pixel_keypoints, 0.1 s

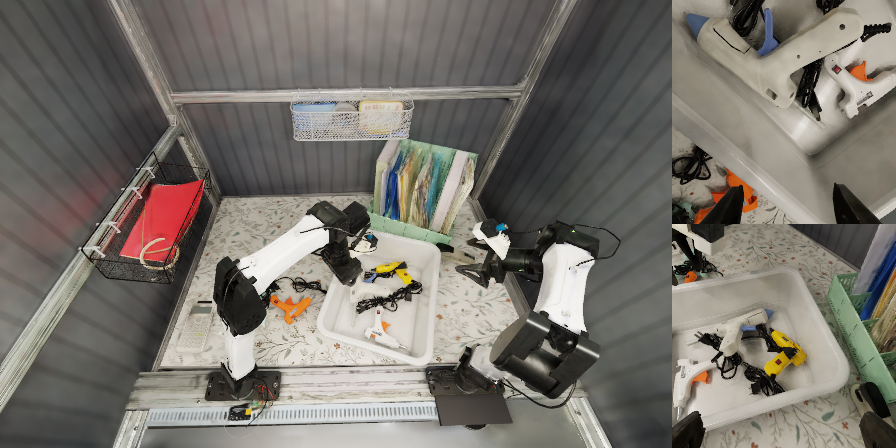R 343 83 715, -69 -1 73, 56 -64 52, 93. L 26 145 778, 18 66 73, 54 55 -63, 59. Camera 875, -2 -64 -77

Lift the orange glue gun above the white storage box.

R684555500623571500636526500 L486541497507583515481565496
